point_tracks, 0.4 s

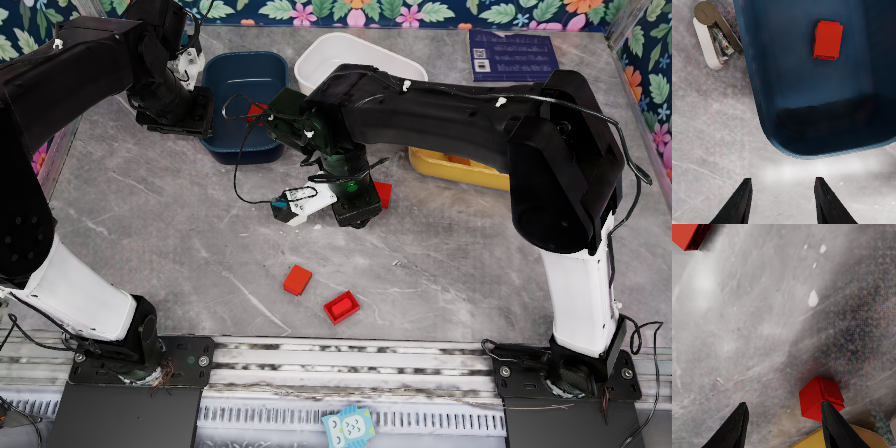R 29 -24 718, 13 42 90, -30 -85 44, 53. L -229 -157 734, 5 15 99, 99 12 -6, 46. Camera 693, 0 -48 -88
0: (345.4, 168.4, 0.610)
1: (361.4, 228.1, 0.702)
2: (346.9, 190.0, 0.734)
10: (163.8, 95.3, 0.616)
11: (214.8, 129.4, 0.732)
12: (175.2, 125.2, 0.736)

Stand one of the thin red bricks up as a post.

0: (305.9, 204.6, 0.558)
1: (338.5, 251.9, 0.658)
2: (309.0, 215.9, 0.683)
10: (152.1, 103.2, 0.603)
11: (205.9, 136.7, 0.719)
12: (164.8, 132.8, 0.723)
